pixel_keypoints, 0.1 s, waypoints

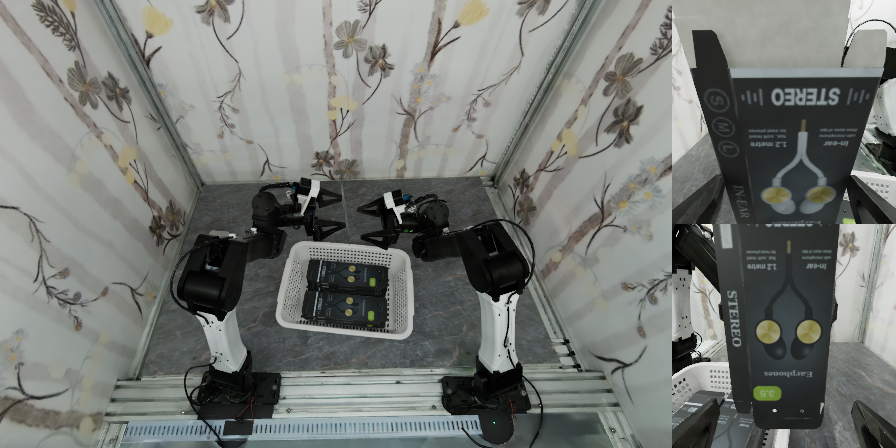R 77 -3 861, -100 0 -9, -5 -76 65, 94. L 10 -32 810, 99 -8 -7, 2 78 -63, 89. Camera 883, -2 -61 -79

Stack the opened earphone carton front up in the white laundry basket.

R567500495528527488523477497 L460488497506506500506463494
